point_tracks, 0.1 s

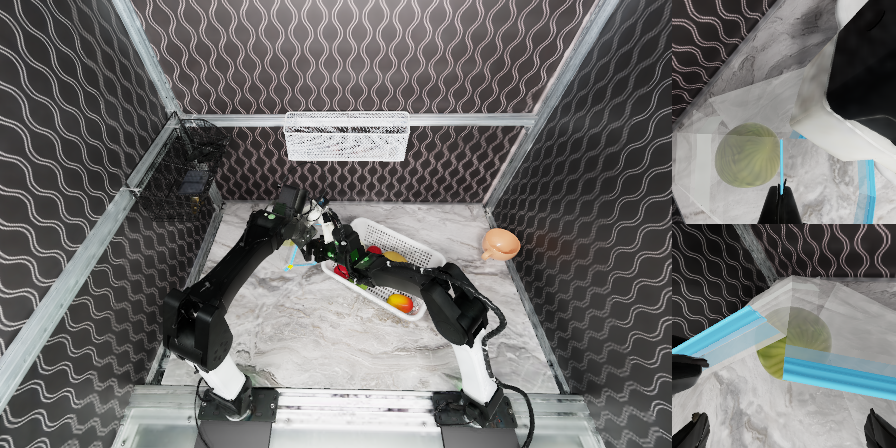R -78 55 895, -70 -25 67, 71 -15 69, 93. L -96 12 843, 15 2 99, 70 70 -12, 1. Camera 884, -1 -64 -77
0: (338.1, 252.9, 0.815)
1: (297.5, 244.7, 0.857)
2: (324.6, 237.9, 0.934)
10: (291.9, 227.7, 0.724)
11: (306.4, 230.6, 0.842)
12: (301.6, 225.6, 0.844)

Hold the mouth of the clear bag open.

0: (336.8, 253.7, 0.818)
1: (296.4, 246.0, 0.861)
2: (323.7, 239.1, 0.938)
10: (291.9, 227.7, 0.724)
11: (306.3, 230.4, 0.842)
12: (301.8, 225.8, 0.844)
